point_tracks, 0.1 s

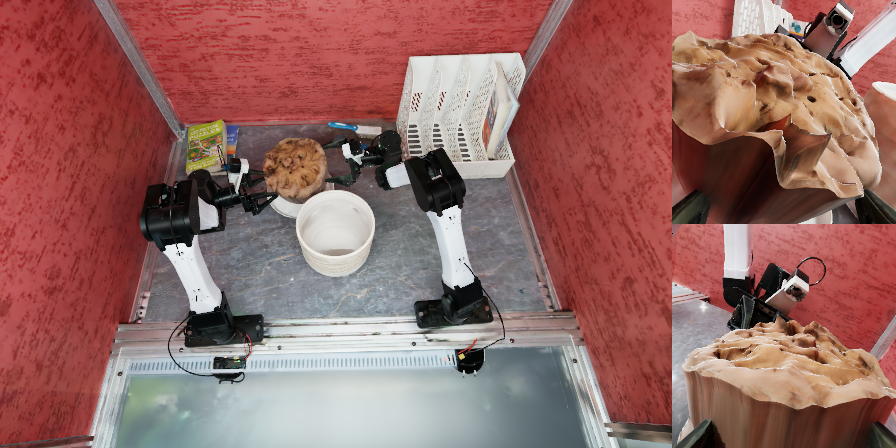R -28 -172 995, -98 17 -11, -18 -98 10, 89. L -191 -112 1006, 94 -29 19, 34 69 -64, 86. Camera 957, -1 -46 -89
0: (367.1, 157.5, 1.009)
1: (329.7, 182.1, 0.990)
2: (323.0, 145.5, 1.001)
10: (228.4, 197.0, 0.984)
11: (274.1, 197.2, 0.973)
12: (265.8, 174.3, 1.040)

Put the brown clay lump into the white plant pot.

0: (364.1, 150.9, 0.964)
1: (325.3, 177.2, 0.946)
2: (317.8, 138.4, 0.951)
10: (229.9, 182.2, 0.933)
11: (277.8, 186.0, 0.921)
12: (270.3, 158.2, 0.978)
